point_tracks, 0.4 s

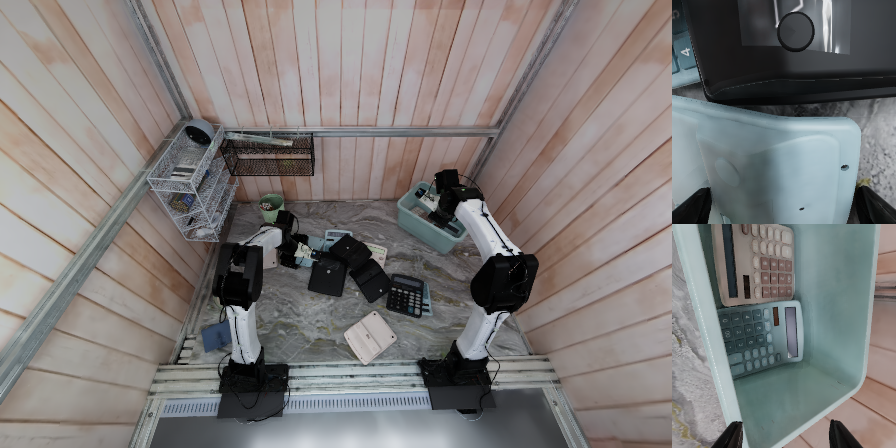R 392 -34 904, 32 15 94, 63 -77 -9, 49. L -139 127 1004, 31 42 85, -31 89 -32, 86. Camera 893, 0 -63 -78
0: (446.9, 207.9, 0.792)
1: (437.3, 222.1, 0.907)
2: (450.0, 207.3, 0.901)
10: (287.5, 245.2, 0.901)
11: (296.9, 268.0, 0.987)
12: (306.3, 243.4, 1.021)

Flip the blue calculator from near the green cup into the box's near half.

0: (445.2, 208.5, 0.780)
1: (432.8, 219.6, 0.900)
2: (448.2, 206.6, 0.889)
10: (287.5, 244.8, 0.901)
11: (298.4, 263.8, 0.991)
12: (304.9, 246.5, 1.016)
